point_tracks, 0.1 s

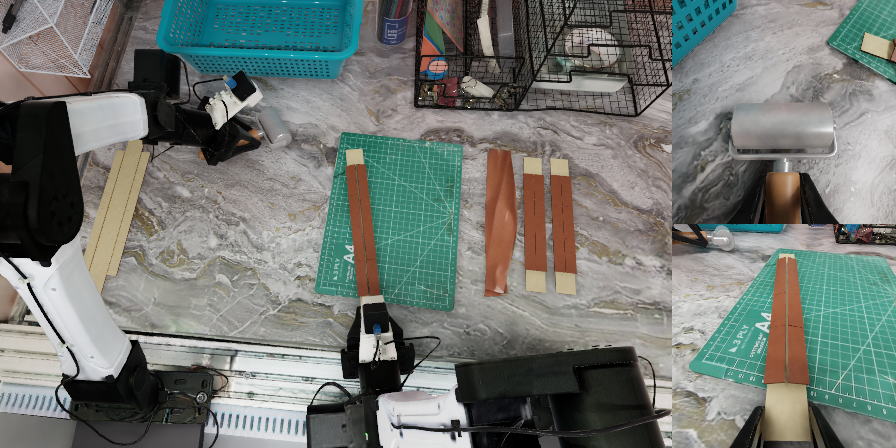R 54 138 704, -5 -69 72, 100 -9 -1, 29. L -152 -153 813, 68 0 74, 46 79 -41, 22. Camera 721, -4 -36 -93
0: (380.8, 387.8, 0.618)
1: (355.4, 315.3, 0.705)
2: (387.2, 312.5, 0.704)
10: (188.8, 127.8, 0.725)
11: (254.9, 146.6, 0.804)
12: (245.9, 129.7, 0.822)

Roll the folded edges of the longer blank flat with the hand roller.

0: (380.7, 387.7, 0.618)
1: (364.7, 314.4, 0.704)
2: (377.7, 313.3, 0.704)
10: (196.1, 117.0, 0.662)
11: (256.3, 141.2, 0.758)
12: (249.8, 134.9, 0.768)
